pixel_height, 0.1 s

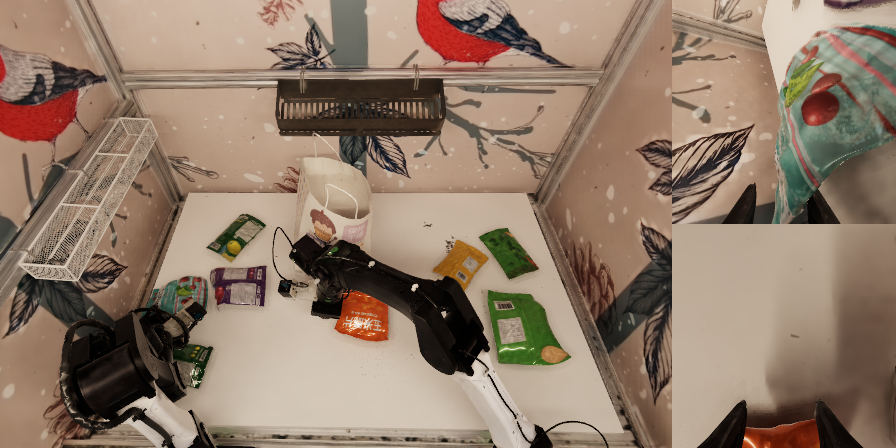R -44 865 457, -12 98 13, 12 -12 99, 49. L -449 850 433, -37 35 86, 35 91 -22, 35. Camera 909, -2 77 64, 100 2 0

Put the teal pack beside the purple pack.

R326310020502500502501 L159317051488501498501
